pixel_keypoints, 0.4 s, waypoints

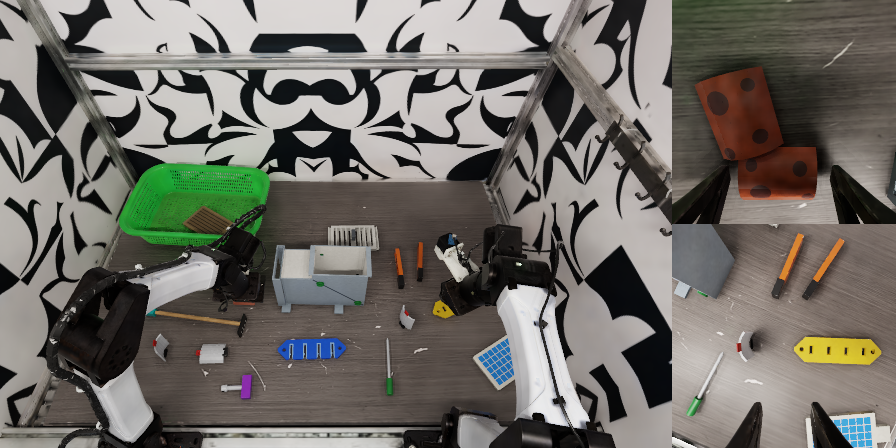R 240 146 789, -19 26 95, 90 -33 27, 32. L -230 177 958, 0 39 92, 100 3 -1, 72. Camera 884, 1 -62 -79

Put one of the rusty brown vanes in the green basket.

R646595500605610501623598499 L398587500429607500390604499
